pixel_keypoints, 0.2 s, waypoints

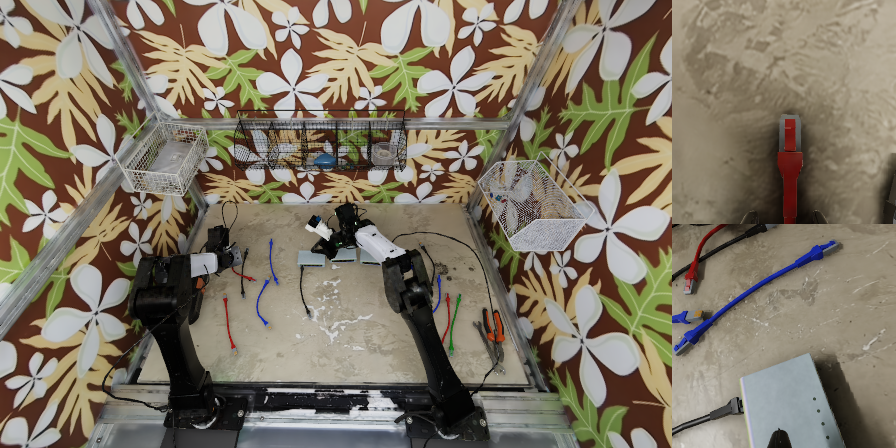R -77 94 1004, -79 36 50, 27 -53 80, 0. L -391 124 1049, -18 7 98, 95 -23 19, 24. Camera 886, -2 -65 -76

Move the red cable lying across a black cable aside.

R505523500477542500479537500 L389550508403544508388549507
